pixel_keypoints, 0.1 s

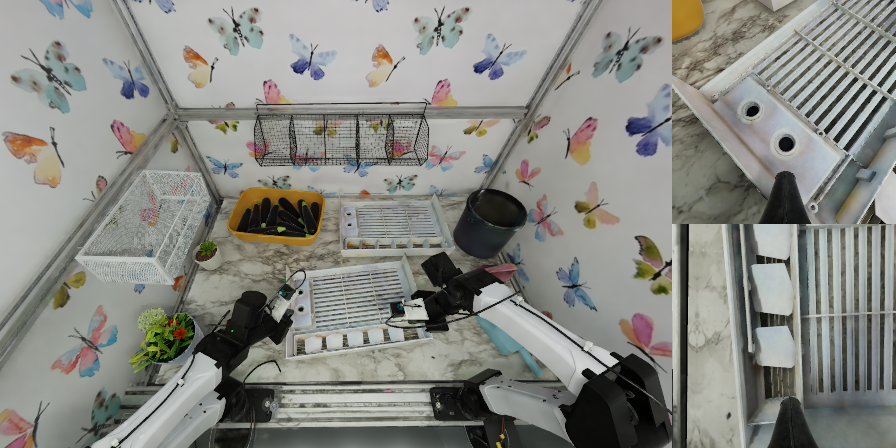R 212 269 699, -36 60 72, -9 -78 61, 0. L -134 258 734, 46 1 89, 78 49 -40, 0. Camera 802, 0 -63 -77

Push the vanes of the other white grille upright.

R602625506575657500573646500 L423656502456639503451632503
